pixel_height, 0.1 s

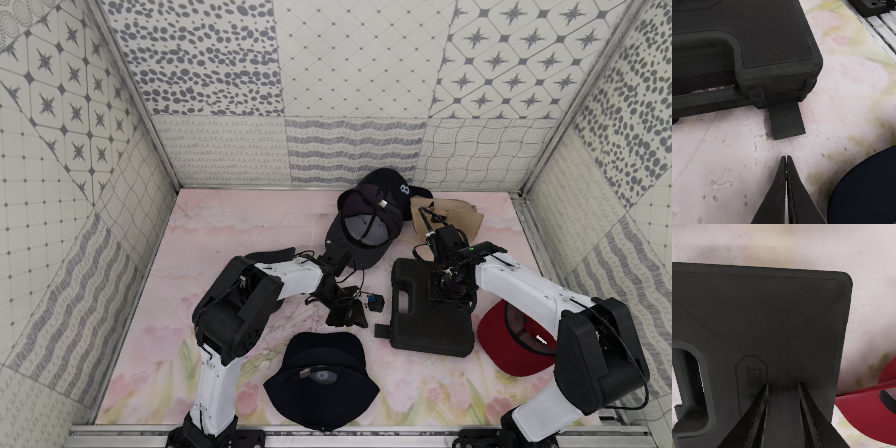R 282 803 420, 10 97 22, 99 -7 -11, 32. L 79 863 374, 64 73 -25, -33 -3 -94, 2. Camera 884, 1 78 63, 100 -1 0

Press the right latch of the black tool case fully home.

R443308061488498503501 L363325019500501497499
